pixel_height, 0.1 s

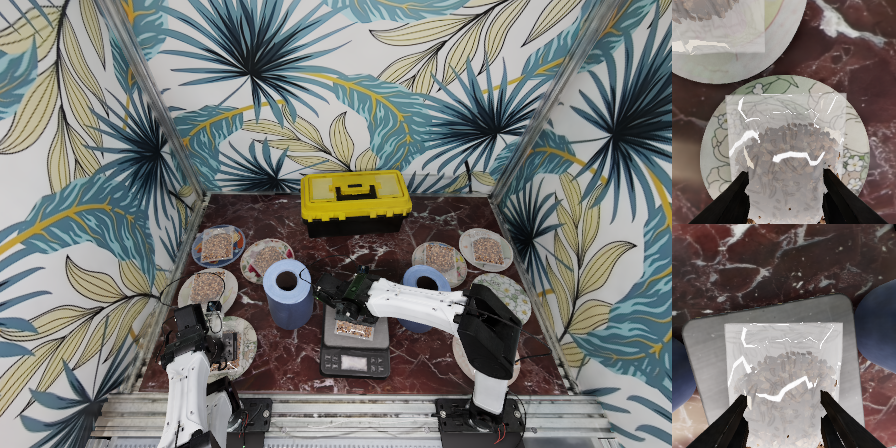R 67 815 333, 9 94 32, 98 -3 -20, 59. L -299 859 252, -3 94 33, 99 -1 12, 60. Camera 880, 1 78 62, 100 -1 0

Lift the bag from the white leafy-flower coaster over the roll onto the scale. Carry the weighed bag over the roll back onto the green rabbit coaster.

R357311069500500501534 L222346025500500501534
